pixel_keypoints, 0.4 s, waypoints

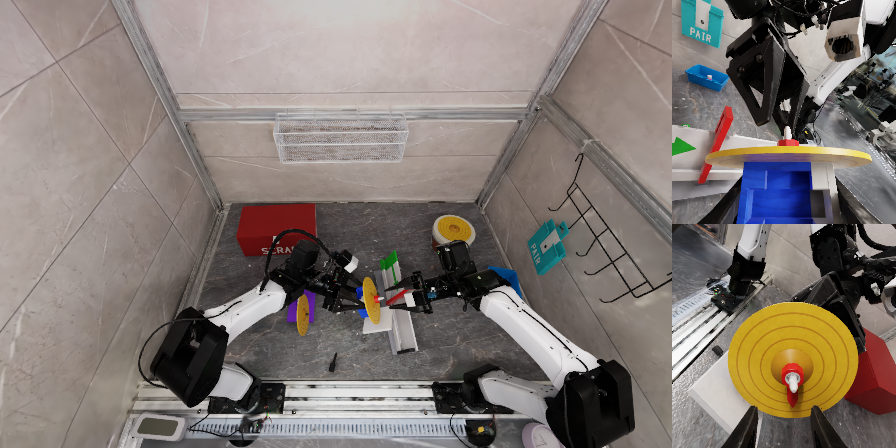R 145 190 711, -93 28 23, -24 -95 19, 40. L 65 189 716, 95 31 -7, -20 44 -87, 56. Camera 901, 0 -64 -77

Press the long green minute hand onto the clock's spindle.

R626569522579592558579555572 L482586501524616527526602478
